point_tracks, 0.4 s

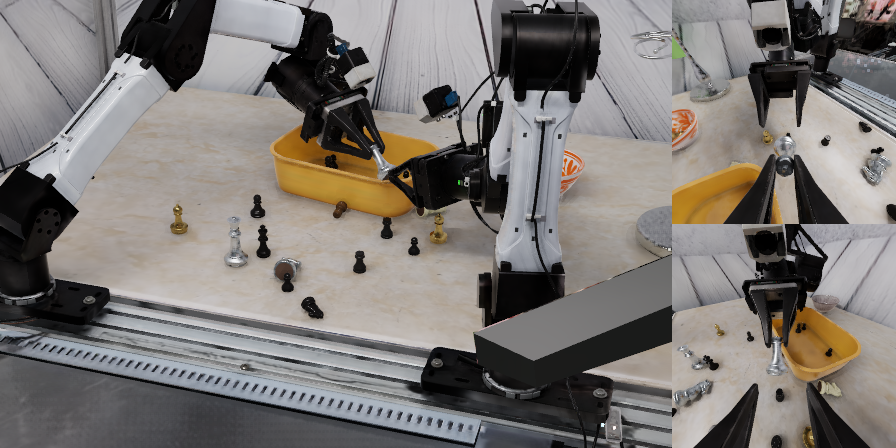R 101 -71 1447, -62 -11 78, 77 -28 58, 52. L 48 -105 1487, 63 63 -45, -75 34 -57, 17. Camera 731, 0 -88 -47
0: (475.8, 177.9, 1.353)
1: (391.5, 177.9, 1.426)
2: (430.6, 164.7, 1.467)
10: (316.9, 97.9, 1.541)
11: (360.9, 152.2, 1.476)
12: (380.6, 144.3, 1.497)

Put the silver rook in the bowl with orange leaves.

0: (475.2, 177.2, 1.348)
1: (388.7, 175.9, 1.416)
2: (426.7, 160.4, 1.459)
10: (313.5, 96.3, 1.537)
11: (362.6, 146.0, 1.473)
12: (373.2, 142.2, 1.485)
